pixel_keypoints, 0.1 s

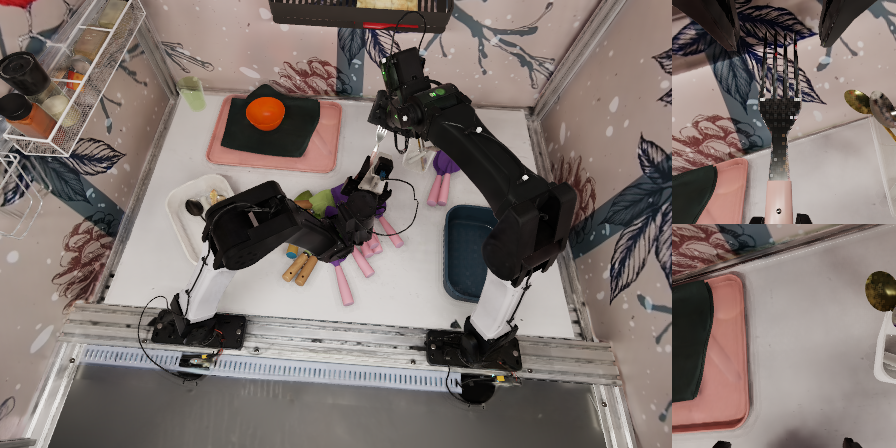R 118 -242 797, -8 -25 96, 94 30 16, 48. L 82 -144 837, 19 -88 43, 94 29 18, 12. Camera 843, 1 -45 -89

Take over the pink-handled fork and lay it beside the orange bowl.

R572327474541323477572341478 L518468502530407505522402508
